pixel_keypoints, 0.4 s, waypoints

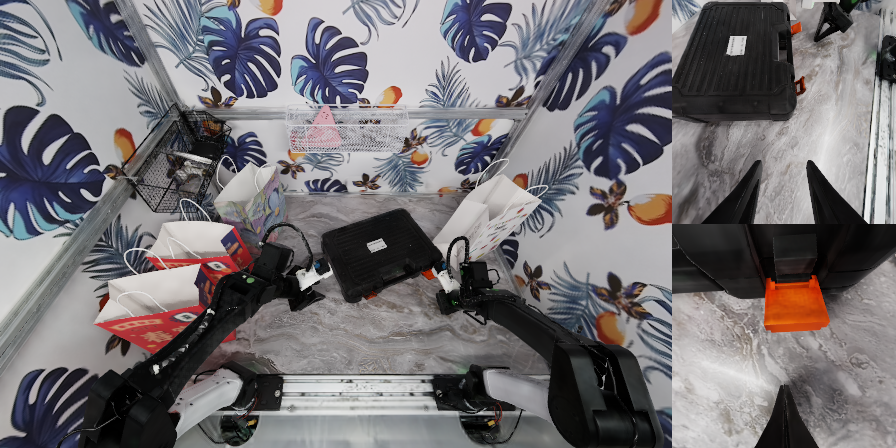R 341 245 802, -16 26 95, 94 -24 23, 0. L -51 186 688, 66 26 70, 35 72 -60, 47. Camera 798, 0 -63 -78

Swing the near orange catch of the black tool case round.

R629610499600601502605598502 L448593500486616496479581504
